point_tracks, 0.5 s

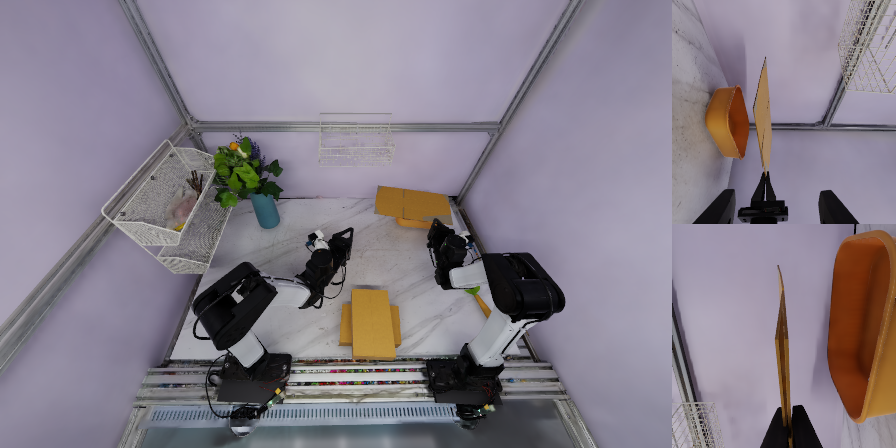R 381 -7 844, 13 -74 66, -1 67 74, 2. L 46 40 749, 50 -66 57, 1 -65 -76, 49. Camera 798, 1 -63 -78
0: (442.0, 247.8, 0.765)
1: (437.2, 220.3, 0.836)
2: (435.2, 224.2, 0.852)
10: (331.6, 262.6, 0.681)
11: (350.3, 229.4, 0.723)
12: (349.0, 241.8, 0.776)

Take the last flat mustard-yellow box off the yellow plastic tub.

0: (427.0, 253.0, 0.719)
1: (424.8, 223.5, 0.789)
2: (423.1, 227.1, 0.804)
10: (336.1, 259.3, 0.691)
11: (354.3, 226.8, 0.734)
12: (352.7, 239.4, 0.786)
